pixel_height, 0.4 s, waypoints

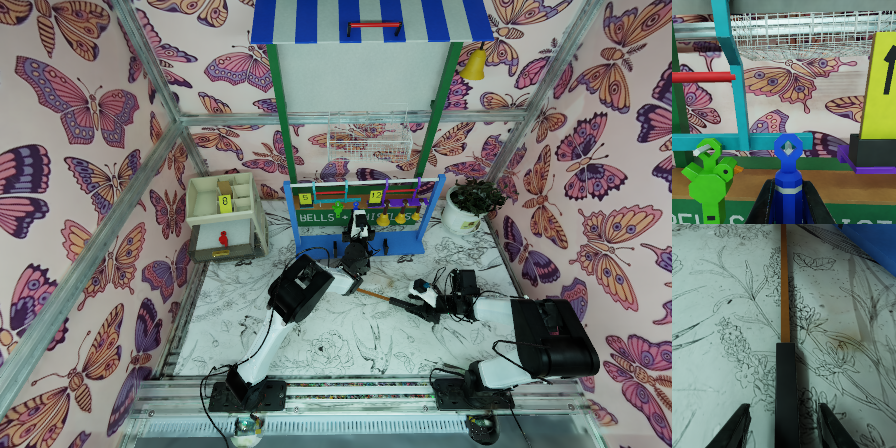R 236 863 368, -76 59 28, 35 0 94, 42. L 61 692 606, -6 -24 97, 100 1 6, 15. Camera 903, -1 78 63, 100 1 0

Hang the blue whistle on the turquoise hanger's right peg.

R411303040500499500501 L356214207499499499494
